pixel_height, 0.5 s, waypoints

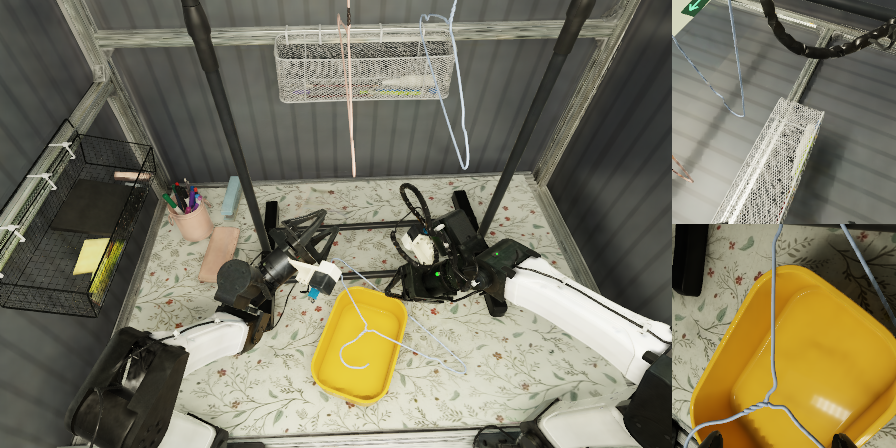R 107 694 396, -59 78 21, 81 55 22, 45. L -32 555 460, 75 -34 57, 40 92 2, 46. Camera 871, -2 77 64, 100 3 0

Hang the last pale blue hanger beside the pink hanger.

R393295163497498502501 L326224316500500499501
